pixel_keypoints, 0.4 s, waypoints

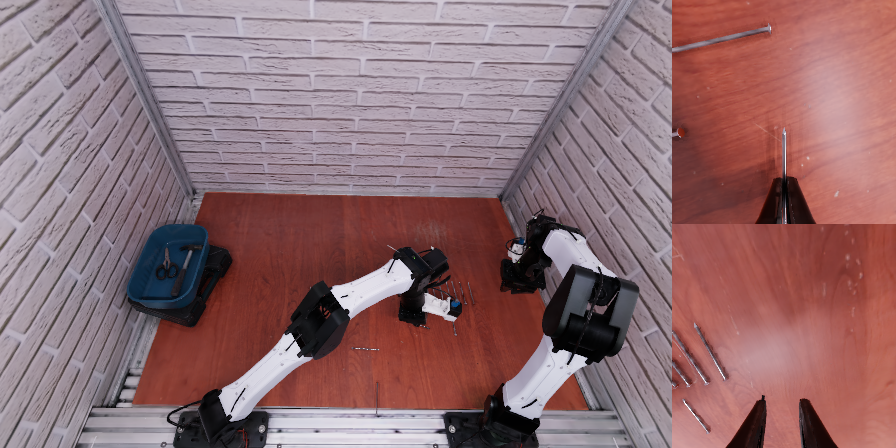R 482 182 915, -4 64 77, 96 23 -15, 22. L 218 265 893, 24 75 62, -27 66 -70, 2. Camera 887, 3 -63 -78

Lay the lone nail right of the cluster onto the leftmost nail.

R692562500666595499677600500 L586602459591636481590630475
